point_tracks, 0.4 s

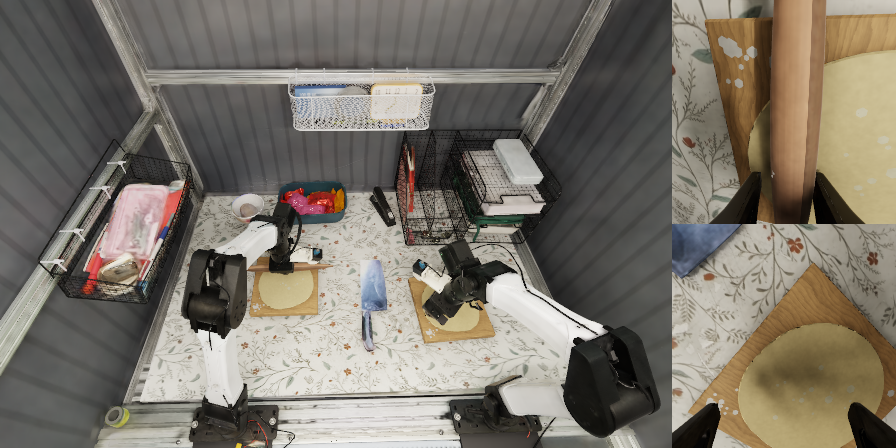R 281 207 860, -9 40 91, 68 -64 35, 88. L -156 129 978, 0 49 87, 3 87 -49, 35. Camera 882, -1 -63 -77
0: (459.2, 290.8, 0.751)
1: (427.9, 314.8, 0.841)
2: (450.5, 286.0, 0.879)
10: (279.5, 249.5, 0.873)
11: (285.1, 274.2, 0.965)
12: (285.9, 257.4, 0.992)

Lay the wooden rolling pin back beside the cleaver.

0: (459.1, 290.8, 0.751)
1: (427.9, 314.9, 0.841)
2: (450.4, 286.1, 0.879)
10: (279.5, 249.9, 0.873)
11: (285.2, 271.8, 0.969)
12: (285.8, 259.9, 0.987)
